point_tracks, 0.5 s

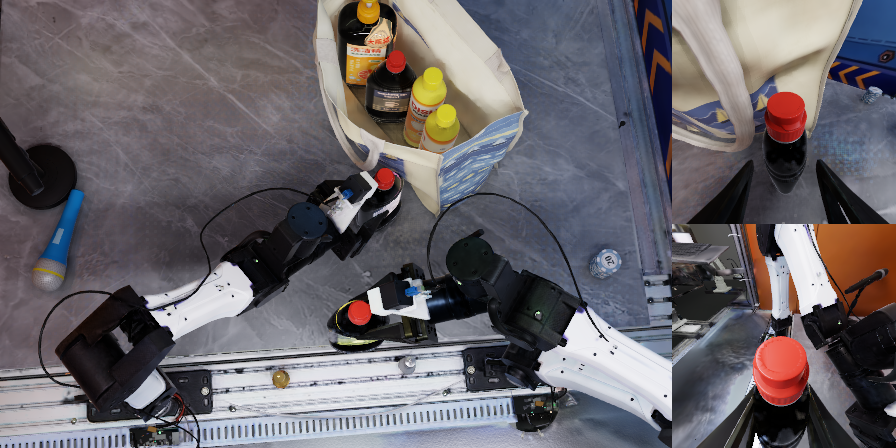R 36 126 1112, -93 25 27, -17 -95 28, 40. L 48 -36 1286, 69 -47 55, 65 73 -20, 65. Camera 1376, 0 -27 -96
0: (449.7, 298.1, 1.080)
1: (367.1, 340.3, 1.104)
2: (359.0, 296.4, 1.121)
10: (312.0, 237.7, 1.220)
11: (385.1, 221.0, 1.278)
12: (348.8, 180.8, 1.295)

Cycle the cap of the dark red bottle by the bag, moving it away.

0: (449.7, 298.1, 1.080)
1: (364.3, 325.5, 1.110)
2: (361.6, 310.9, 1.115)
10: (322.1, 230.9, 1.228)
11: (394.6, 214.0, 1.285)
12: (358.1, 174.2, 1.302)
